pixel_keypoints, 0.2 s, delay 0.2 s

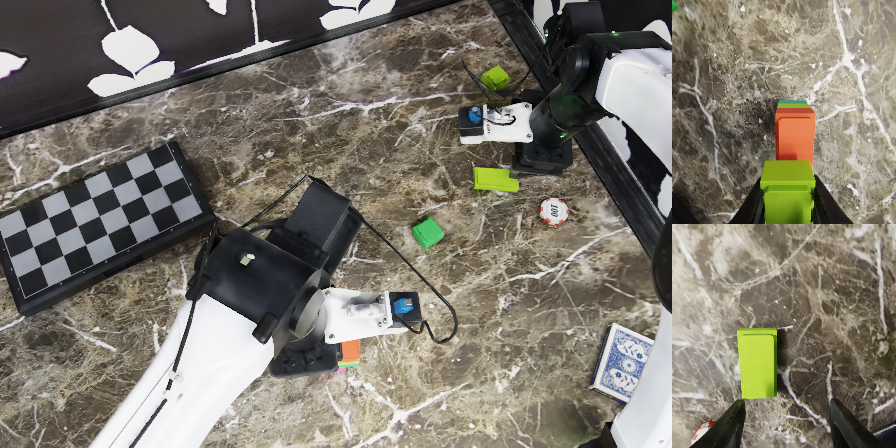R 257 -100 816, -16 28 95, 7 -95 29, 59. L -21 124 633, 17 36 92, 9 92 -37, 31. Camera 763, 0 -39 -92

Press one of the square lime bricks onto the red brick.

R723338500680436499678356501 L457635494483679505482651487
